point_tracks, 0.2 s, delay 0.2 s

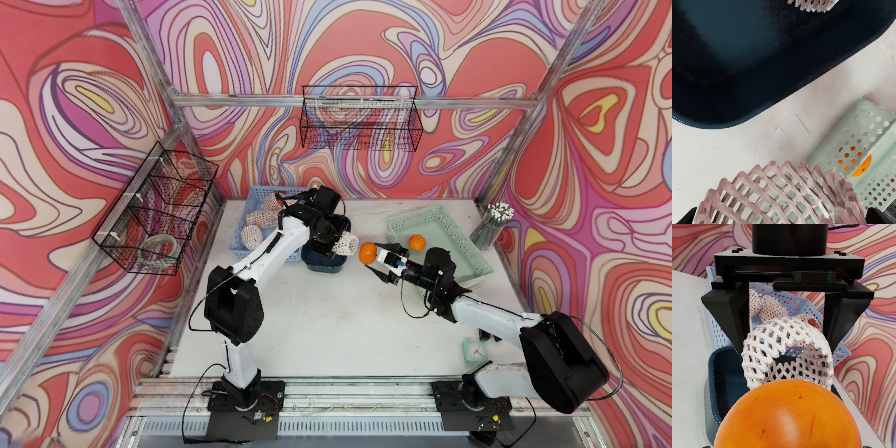R 109 93 796, -84 -33 42, 42 -90 14, 64. L 4 53 861, 33 29 90, 42 -90 13, 72. Camera 882, 0 -64 -77
0: (413.6, 273.0, 0.745)
1: (367.9, 269.4, 0.790)
2: (379.5, 243.0, 0.801)
10: (322.9, 230.5, 0.753)
11: (343.4, 227.6, 0.867)
12: (331.2, 254.1, 0.854)

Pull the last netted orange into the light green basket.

0: (425.3, 276.4, 0.756)
1: (382.5, 281.6, 0.817)
2: (389.5, 257.1, 0.842)
10: (321.0, 230.8, 0.765)
11: (333.4, 231.7, 0.888)
12: (324.1, 256.4, 0.862)
